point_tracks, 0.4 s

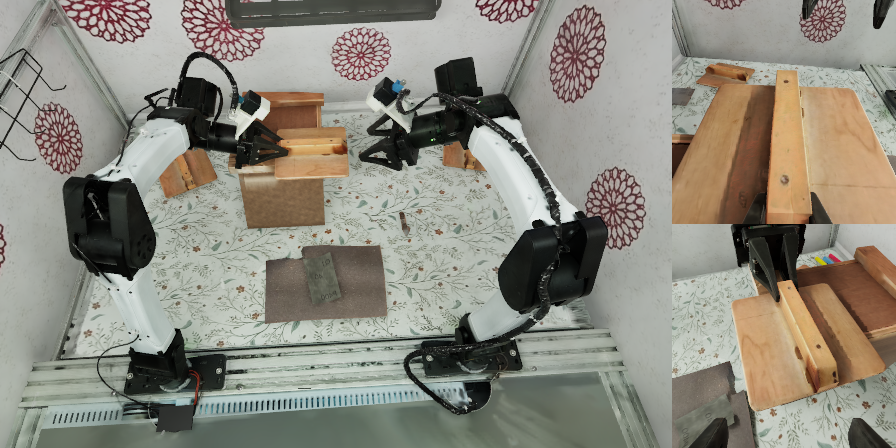R 66 -154 752, -85 9 52, 25 -80 54, 65. L -115 -159 825, 96 12 26, 6 81 -58, 19. Camera 861, -2 -53 -85
0: (432.0, 129.6, 0.690)
1: (365.9, 158.9, 0.729)
2: (374.8, 128.1, 0.775)
10: (221.7, 137.7, 0.793)
11: (280.9, 154.6, 0.813)
12: (281.3, 141.5, 0.836)

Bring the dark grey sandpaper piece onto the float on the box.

0: (427.6, 173.7, 0.702)
1: (362.1, 192.7, 0.759)
2: (384.6, 160.9, 0.808)
10: (219.8, 143.3, 0.775)
11: (281.0, 150.4, 0.808)
12: (279.9, 143.7, 0.820)
